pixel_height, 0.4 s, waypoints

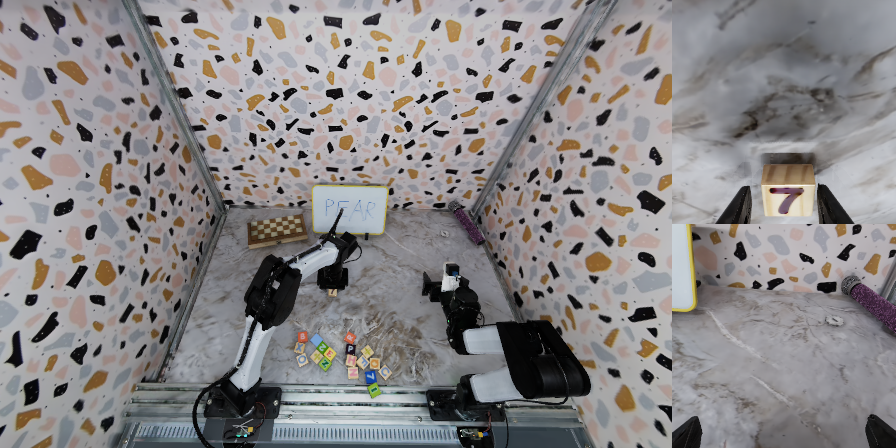R 365 784 459, 3 25 97, 100 -8 -1, 94. L 1 858 444, -1 100 -3, 100 1 -1, 37. Camera 883, 1 75 66, 100 -2 0

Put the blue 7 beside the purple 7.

R440275099 L335285079502499498499
